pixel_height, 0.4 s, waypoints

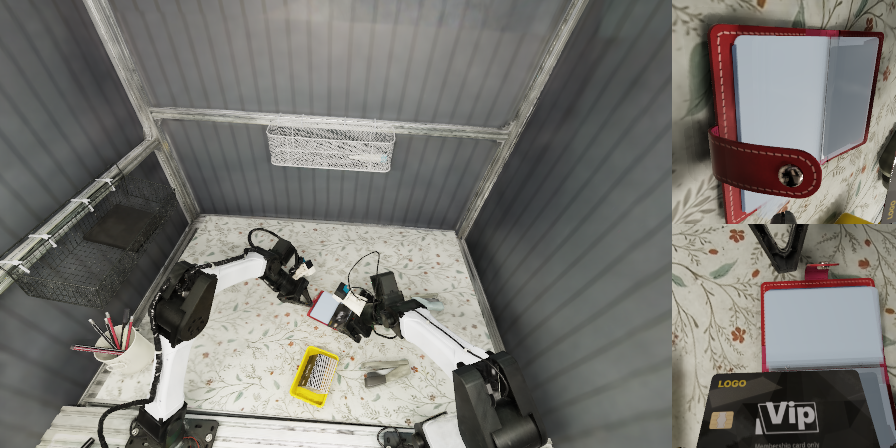R 57 754 366, -58 75 30, 46 0 89, 84. L -64 796 429, 67 71 -21, 65 -70 -29, 0. Camera 843, 2 71 70, 100 -3 0

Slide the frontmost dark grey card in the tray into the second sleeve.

R348310064512498525498 L309306031499502500500
